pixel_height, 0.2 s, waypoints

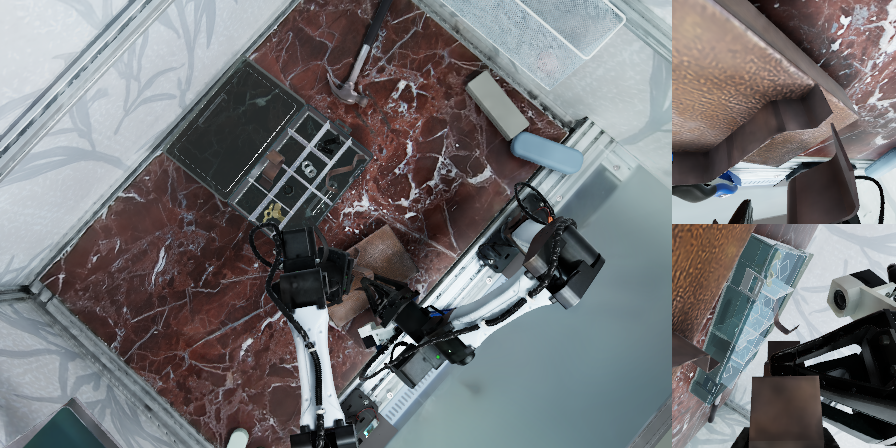R 67 1008 -48, -71 29 64, -50 -85 -17, 29. L 25 1022 -20, 49 86 14, 14 -24 96, 29. Camera 1157, 0 100 7, 100 0 0

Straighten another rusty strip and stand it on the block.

R371282148500500500471 L354267141503499497471
